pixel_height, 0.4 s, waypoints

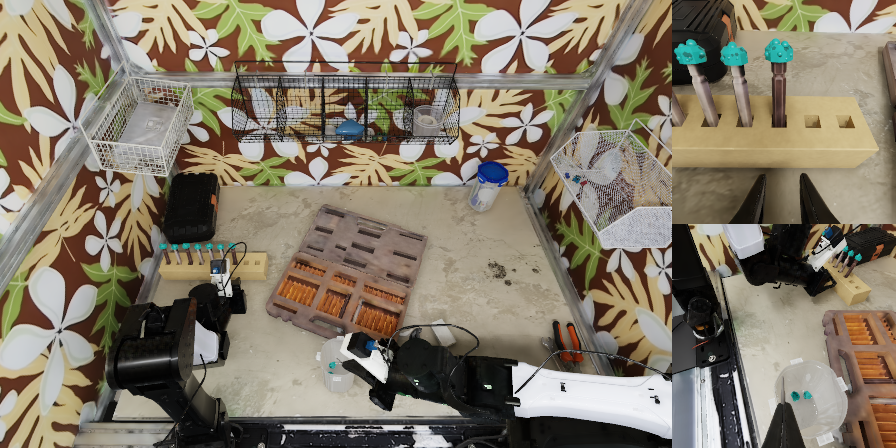R 23 691 219, -81 50 31, 36 0 93, 2. L -269 839 481, 0 41 91, 100 -2 0, 23. Camera 885, 0 78 63, 100 0 0

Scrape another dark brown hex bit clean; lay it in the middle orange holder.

R349367193500500500498 L229270082519501502501
